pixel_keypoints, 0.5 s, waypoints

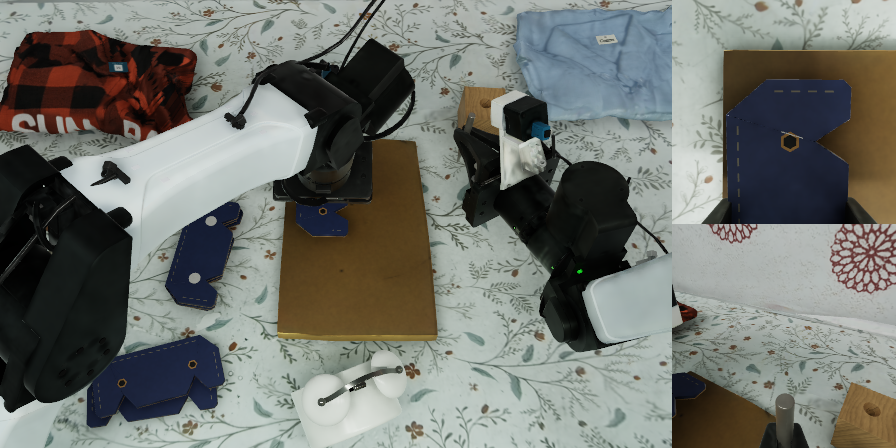R 147 -96 713, -47 -71 52, 88 -41 24, 7. L -16 -48 754, -3 14 99, 100 2 3, 60. Camera 696, 1 -48 -88

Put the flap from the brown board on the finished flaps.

R698484500623377501638367499 L365517373432571375392523403
